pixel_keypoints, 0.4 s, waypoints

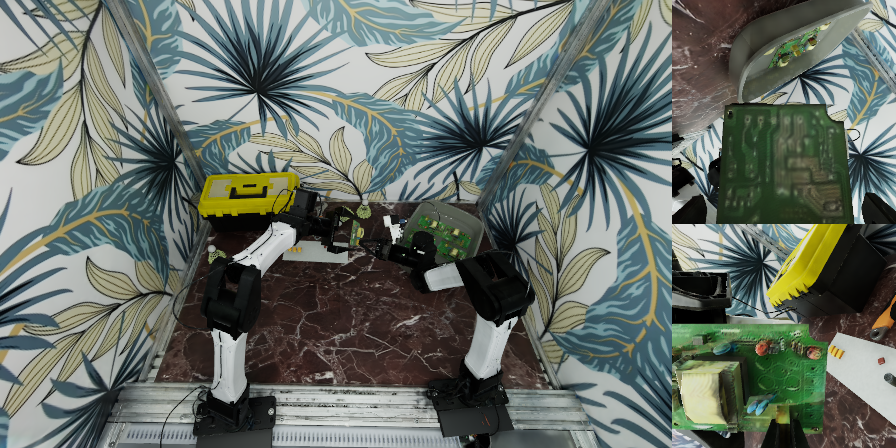R 85 59 882, -92 -29 26, 24 12 96, 7. L 54 28 852, 92 17 36, 15 -98 9, 90. Camera 887, 1 -63 -78

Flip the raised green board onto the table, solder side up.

R564546500526528504528528494 L481503499520484499515542499
